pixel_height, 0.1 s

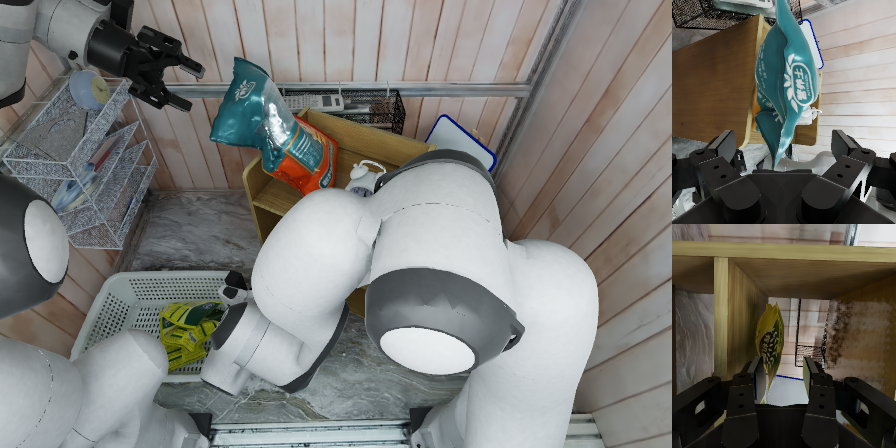R -94 671 481, 33 4 94, -2 -100 5, 36. L -252 349 588, 84 55 0, 54 -83 -17, 85. Camera 890, 0 78 63, 100 0 0

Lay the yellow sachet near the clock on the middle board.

R293249220500498500500 L199093536
